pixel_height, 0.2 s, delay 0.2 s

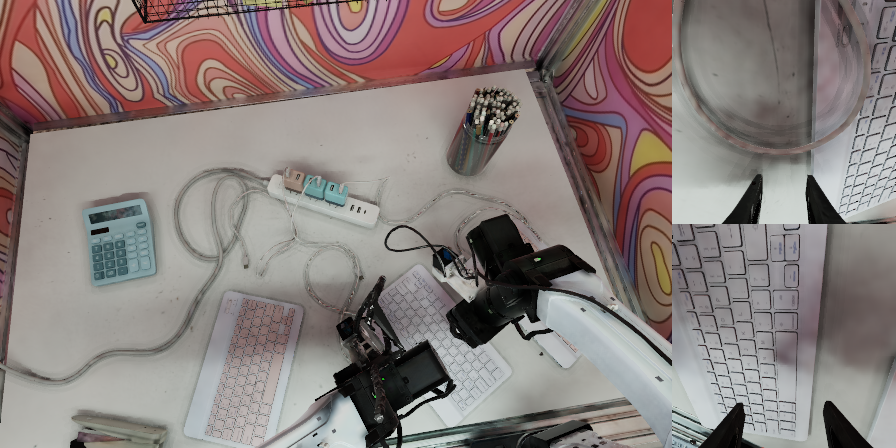R 219 736 101, -12 99 -10, 80 16 58, 57. L 89 769 9, 24 96 13, 81 -28 52, 31. Camera 792, 0 94 35, 100 0 0

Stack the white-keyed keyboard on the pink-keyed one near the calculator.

R468322055500500500501 L403371052510493488499
